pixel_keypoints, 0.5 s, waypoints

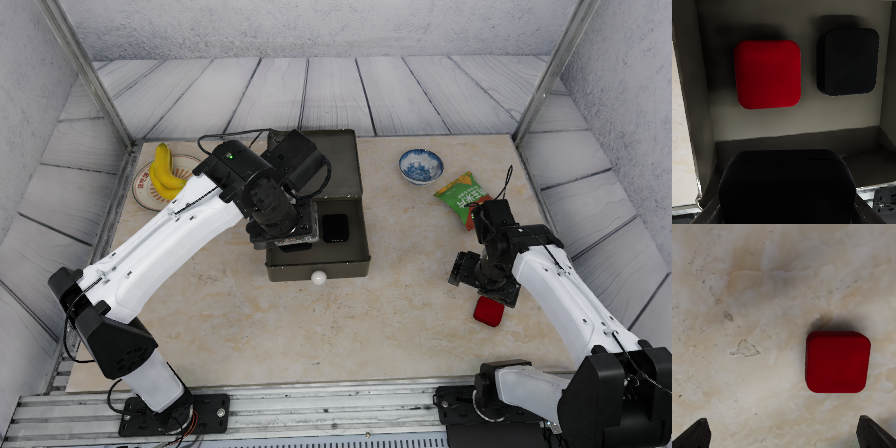R 294 132 845, 7 42 91, 91 35 -23, 83. L -74 24 726, 16 34 93, 98 -14 -12, 60. Camera 867, 2 -57 -82

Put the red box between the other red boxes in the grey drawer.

R671585519628595517678626515 L439480494478509498441517497
